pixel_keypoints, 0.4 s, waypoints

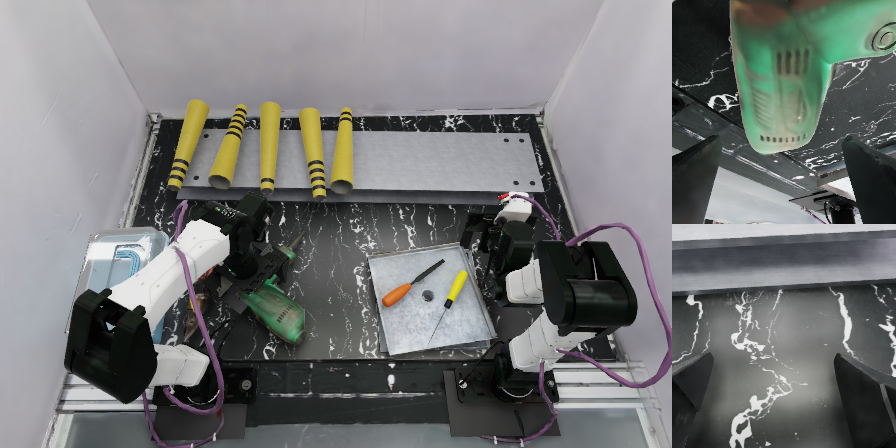R 365 4 1046, 10 -62 78, 99 8 -6, 90. L -147 142 899, 1 51 86, 59 -70 40, 91. Camera 940, -1 -51 -86

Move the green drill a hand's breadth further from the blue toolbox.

R661554500 L422586575447589565415648568
